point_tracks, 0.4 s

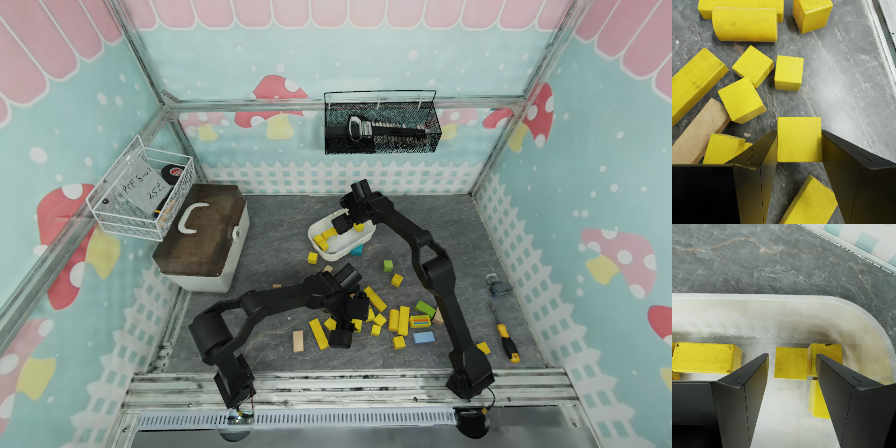R 49 -19 1065, -35 13 93, 81 -46 37, 35. L 58 296 832, 47 62 62, -19 76 -61, 25. Camera 887, 1 -62 -78
0: (362.7, 214.0, 0.954)
1: (343.0, 222.2, 1.055)
2: (354.5, 215.7, 1.075)
10: (336.3, 305.4, 0.757)
11: (354.1, 330.6, 0.818)
12: (356.4, 315.7, 0.846)

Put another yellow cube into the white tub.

0: (382.9, 222.9, 0.884)
1: (360.1, 235.3, 0.980)
2: (371.0, 226.6, 1.005)
10: (331.2, 266.9, 0.775)
11: (350.8, 287.5, 0.851)
12: (350.2, 277.0, 0.871)
